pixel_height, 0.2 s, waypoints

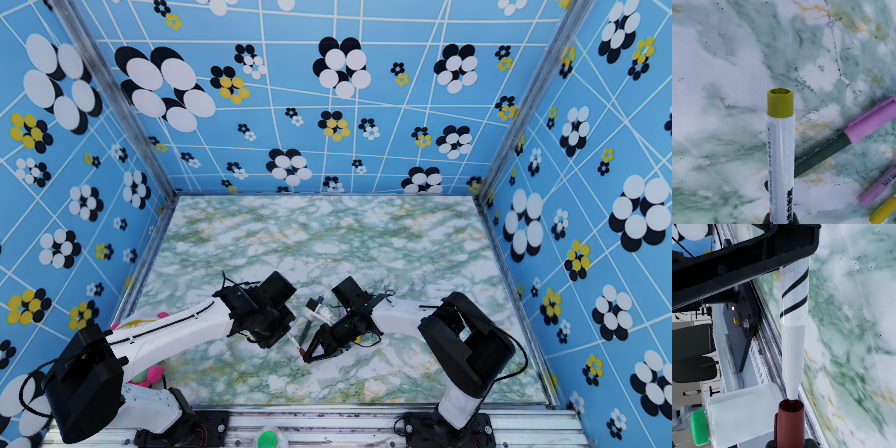R -61 821 243, -79 45 -42, 36 89 28, 12. L -130 819 310, 24 96 18, 72 -29 63, 9. Camera 895, 0 78 62, 100 0 0

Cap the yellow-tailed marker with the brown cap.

R307355076496502500488 L287333076497503498491
